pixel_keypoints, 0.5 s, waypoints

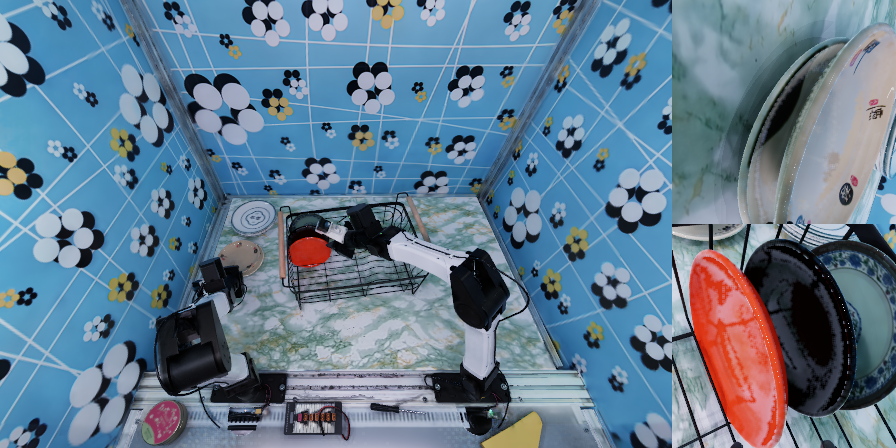R -15 55 901, -65 8 76, 30 -89 35, 33. L -336 172 940, -7 -14 99, -11 -98 -15, 4. Camera 882, -1 -64 -77

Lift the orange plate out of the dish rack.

R512524532486534531490517527 L392598522405574519405580518
